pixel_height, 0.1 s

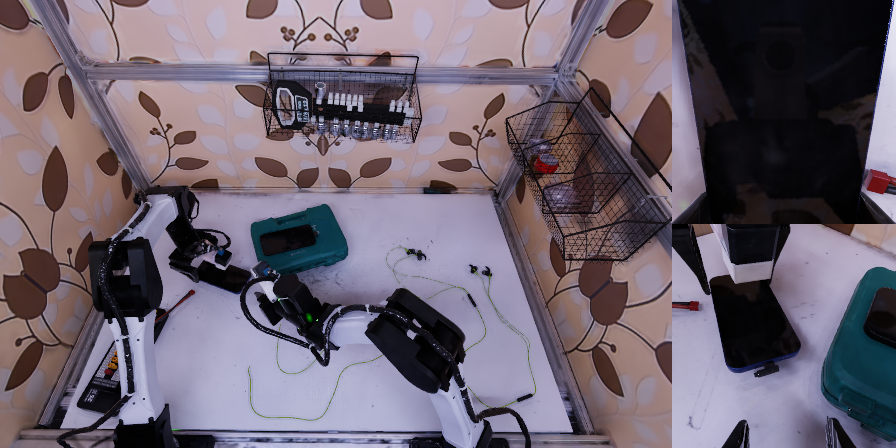R -173 816 462, -64 44 63, 69 -4 72, 37. L -355 852 550, 14 98 -10, -37 -4 -93, 71. Camera 890, 0 77 64, 100 0 0

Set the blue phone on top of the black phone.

R276287089505532506499 L201258081503497499460
